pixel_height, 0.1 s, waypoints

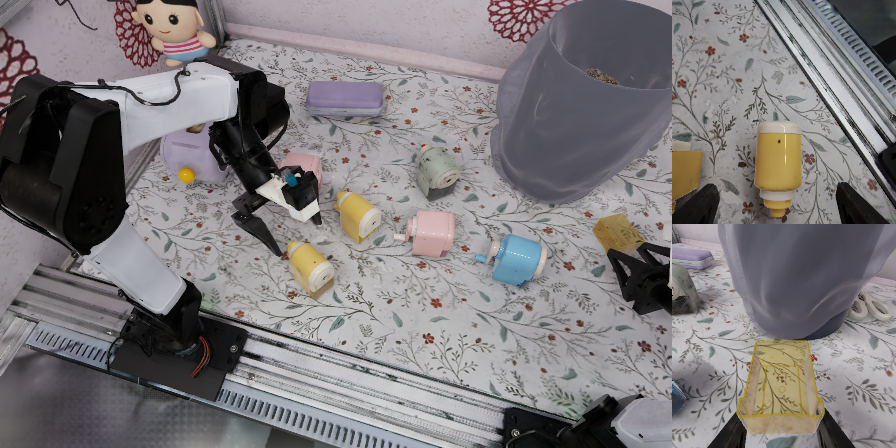R 453 612 320, -24 34 91, 96 -1 26, 47. L -74 567 338, 45 74 -50, -73 -2 -68, 75. Camera 695, -2 85 53, 100 2 0

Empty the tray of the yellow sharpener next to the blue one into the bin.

R626255082501498503486 L295232127501500500501
